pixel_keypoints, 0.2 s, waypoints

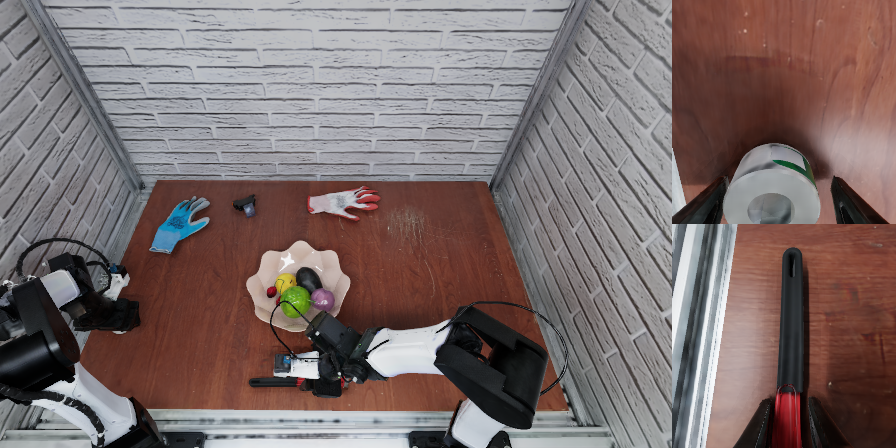R -68 346 820, -58 54 61, -6 -77 63, 23. L -521 239 896, -1 50 86, 100 1 1, 72. Camera 870, 1 -63 -77

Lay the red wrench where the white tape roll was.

R501707500469740509469726491 L253617474303642476261641477
